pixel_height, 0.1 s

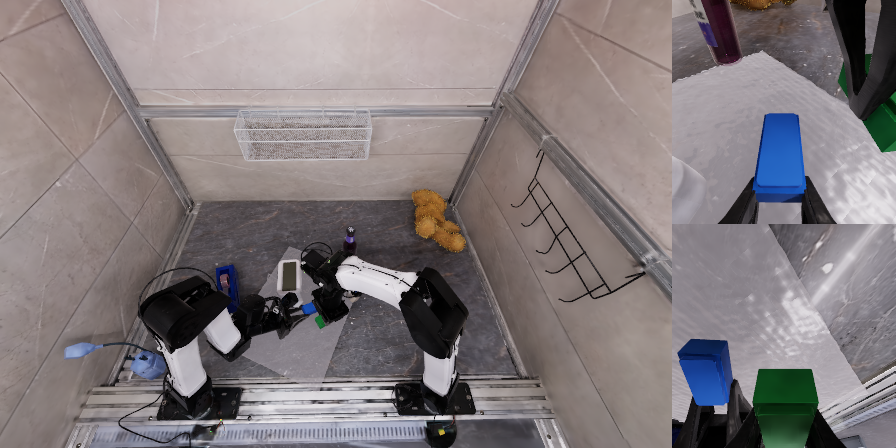R -25 793 305, -16 97 -16, 55 -5 -83, 30. L -100 839 340, 81 42 41, 46 0 -89, 30. Camera 866, 1 76 64, 100 -1 0

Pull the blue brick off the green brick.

R325321030505499499470 L303313020500500498470
